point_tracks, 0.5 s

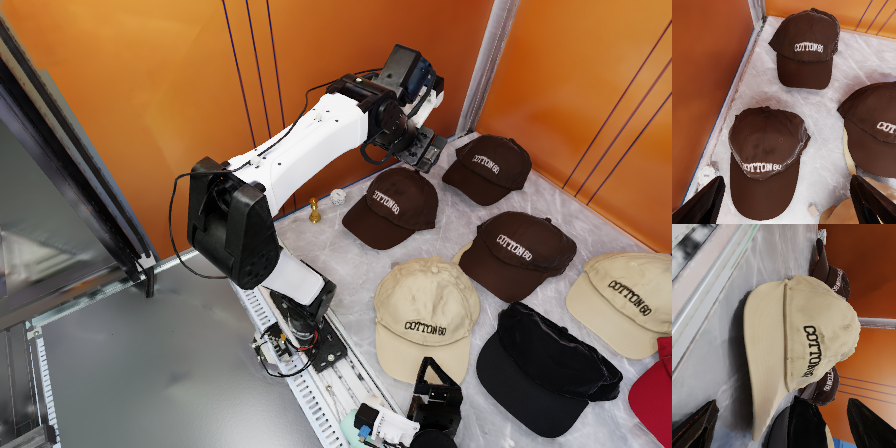R 148 271 621, 6 -48 88, 8 -87 -48, 90. L 149 -145 707, 46 7 88, 74 52 -43, 90. Camera 700, 0 -64 -77
0: (436.0, 458.1, 0.516)
1: (417.5, 405.2, 0.647)
2: (430.3, 361.8, 0.594)
10: (393.3, 130.0, 0.601)
11: (438.2, 161.5, 0.683)
12: (390.5, 136.7, 0.730)

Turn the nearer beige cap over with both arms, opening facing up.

0: (431.0, 430.5, 0.540)
1: (413.4, 381.3, 0.671)
2: (426.7, 340.3, 0.613)
10: (393.4, 130.1, 0.601)
11: (438.2, 161.7, 0.683)
12: (390.5, 136.8, 0.730)
